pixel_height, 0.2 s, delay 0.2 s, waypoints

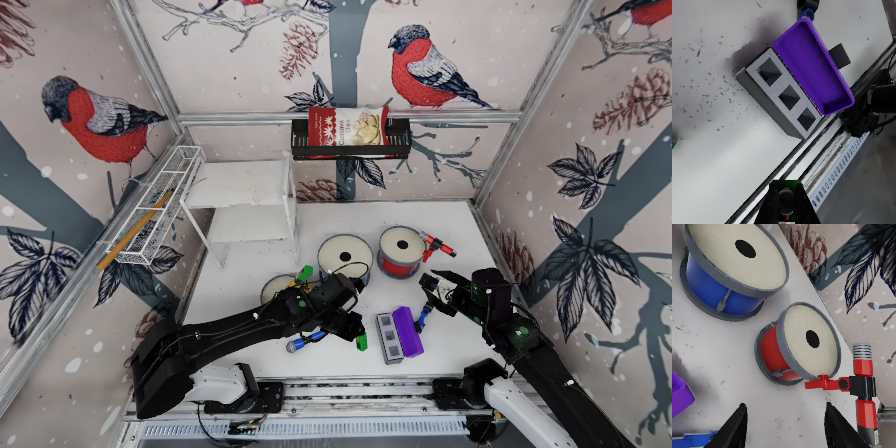R 258 671 366, -41 51 76, 48 -59 65, 50. L 58 731 256, 61 79 4, 69 -51 -51, 11. Camera 879, 0 76 65, 100 0 0

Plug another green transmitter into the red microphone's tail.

R431280212501501500501 L362315174472468489489
